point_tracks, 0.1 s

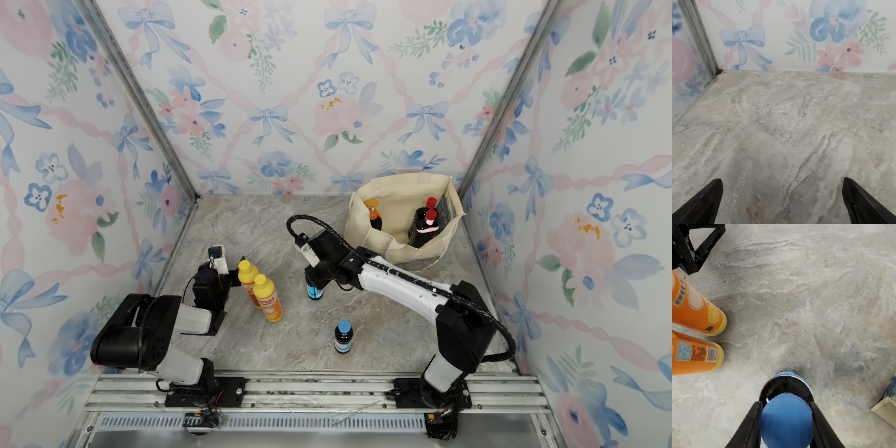R -66 137 828, -46 19 87, 66 -58 48, 30. L -355 122 924, -10 -56 82, 100 -6 8, 92. Camera 889, 1 -63 -78
0: (331.7, 268.3, 0.724)
1: (307.5, 276.1, 0.816)
2: (319.4, 264.9, 0.840)
10: (219.6, 288.0, 0.825)
11: (245.8, 259.7, 0.928)
12: (211.0, 262.0, 0.919)

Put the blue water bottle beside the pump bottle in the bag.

0: (331.9, 256.9, 0.681)
1: (309.7, 262.4, 0.780)
2: (314.7, 257.8, 0.789)
10: (219.6, 288.0, 0.825)
11: (245.8, 259.6, 0.928)
12: (211.0, 261.9, 0.919)
